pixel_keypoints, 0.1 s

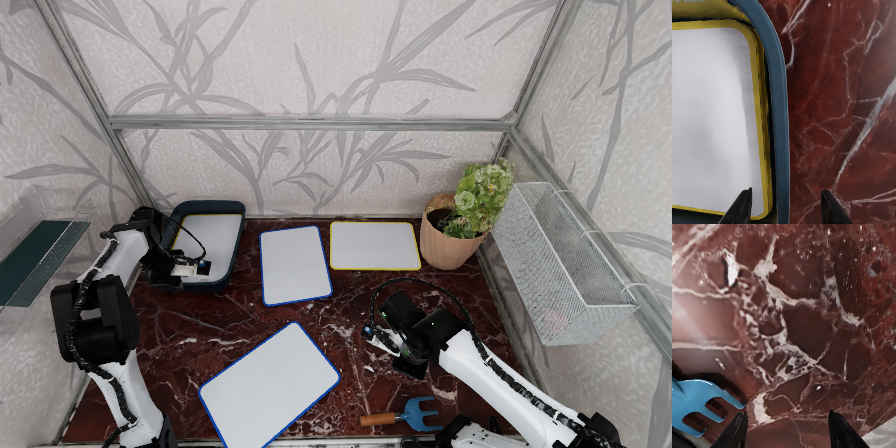R 170 303 771, 7 47 88, 38 -83 41, 49. L -431 159 930, 9 56 83, 0 83 -56, 37. Camera 888, 2 -69 -73

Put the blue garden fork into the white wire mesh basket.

R567702483562745472568692484 L317555450337604452343570459
